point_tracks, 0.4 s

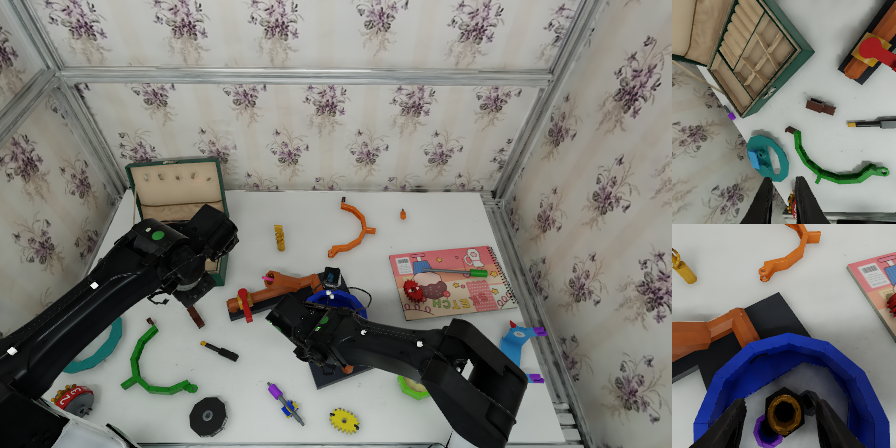R -15 191 859, 11 -10 99, 98 17 -9, 51. L -296 107 758, -37 23 90, 64 76 7, 16. Camera 867, 2 -65 -76
0: (321.2, 331.8, 0.741)
1: (313.6, 308.2, 0.863)
2: (345.2, 314.2, 0.856)
10: (183.8, 272.1, 0.650)
11: (188.6, 286.6, 0.759)
12: (176.2, 272.8, 0.756)

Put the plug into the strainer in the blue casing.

0: (322.3, 333.4, 0.753)
1: (313.8, 311.7, 0.875)
2: (344.9, 316.8, 0.869)
10: (183.8, 272.1, 0.650)
11: (188.5, 286.5, 0.759)
12: (176.3, 272.9, 0.756)
